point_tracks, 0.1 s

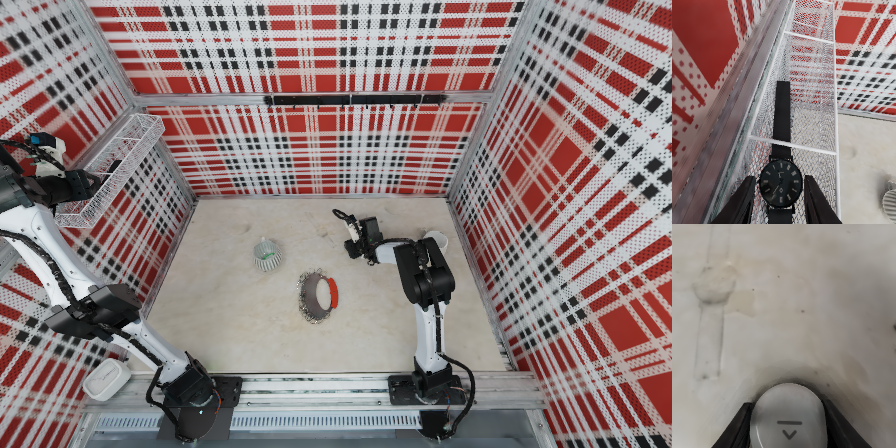R 63 76 1055, -35 -1 94, 86 -39 32, 50. L -615 -106 675, -13 -32 94, 99 -14 9, 36. Camera 875, -1 -64 -77
0: (366.5, 246.2, 0.942)
1: (344.7, 247.4, 1.043)
2: (359.9, 239.9, 1.066)
10: (44.5, 191.0, 0.562)
11: (98.7, 179.6, 0.677)
12: (74.5, 182.5, 0.672)

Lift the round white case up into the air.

0: (367.2, 244.9, 0.935)
1: (346.1, 245.8, 1.038)
2: (360.1, 239.0, 1.058)
10: (41.1, 191.4, 0.553)
11: (96.3, 178.6, 0.668)
12: (72.0, 181.4, 0.663)
